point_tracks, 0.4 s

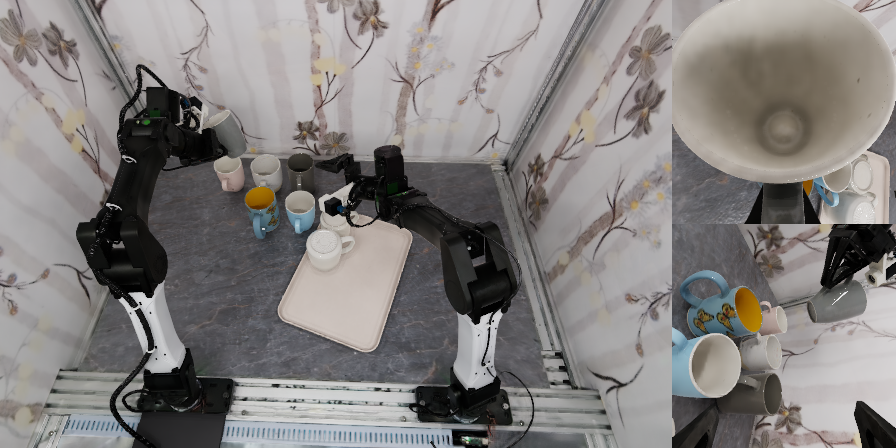R -29 -101 919, -89 -15 42, -12 -83 -55, 93. L -286 -179 929, 40 -3 92, 90 -16 -40, 13. Camera 921, 0 -56 -83
0: (369.5, 188.3, 0.868)
1: (327.3, 202.7, 0.950)
2: (321.0, 162.1, 0.889)
10: (184.0, 144.3, 0.818)
11: (226.4, 150.7, 0.922)
12: (215.9, 153.8, 0.935)

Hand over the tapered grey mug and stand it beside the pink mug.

0: (385.1, 194.4, 0.901)
1: (347.7, 220.1, 0.971)
2: (338.3, 186.3, 0.957)
10: (157.2, 141.7, 0.865)
11: (185.8, 138.6, 0.978)
12: (178.5, 138.3, 0.980)
